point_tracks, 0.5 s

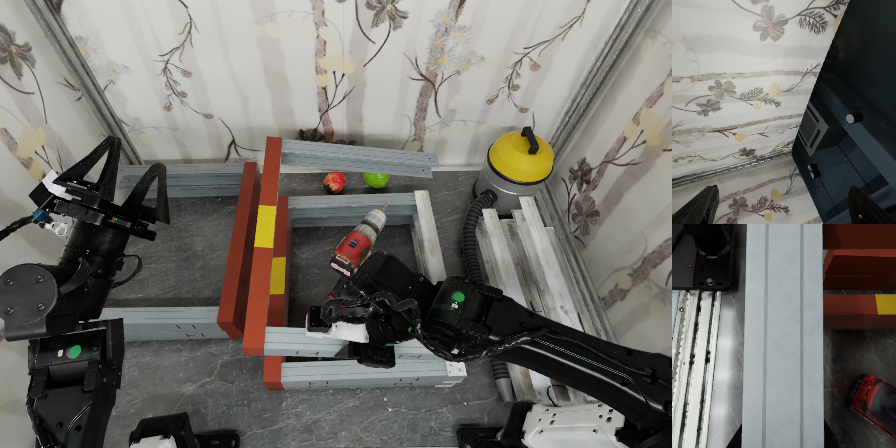R 10 200 671, -60 44 67, -2 -84 54, 33. L -251 -78 506, 30 -94 16, -19 -23 -96, 84. Camera 876, -1 -57 -82
0: (392.1, 324.3, 0.591)
1: (342.6, 360.6, 0.657)
2: (341.8, 328.3, 0.686)
10: (97.2, 252.9, 0.486)
11: (104.8, 144.5, 0.456)
12: (160.4, 175.9, 0.556)

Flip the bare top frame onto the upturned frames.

0: (416.6, 308.7, 0.535)
1: (333.8, 329.7, 0.568)
2: (333.2, 315.8, 0.578)
10: (97.2, 252.8, 0.486)
11: (104.6, 144.4, 0.456)
12: (160.2, 175.8, 0.556)
